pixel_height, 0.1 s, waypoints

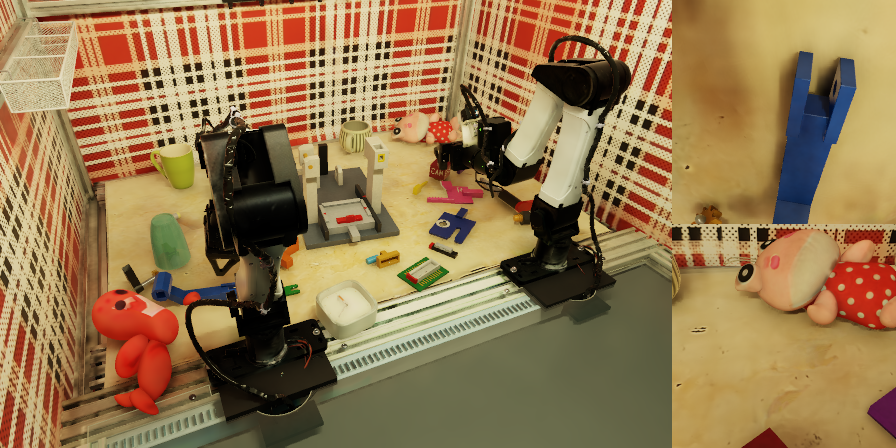R 309 531 1097, -26 23 94, 96 -4 27, 92. L -219 549 667, -29 96 4, 25 11 -96, 56. Camera 640, 0 58 82, 100 0 0

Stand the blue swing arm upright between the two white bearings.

L217269075488506510499
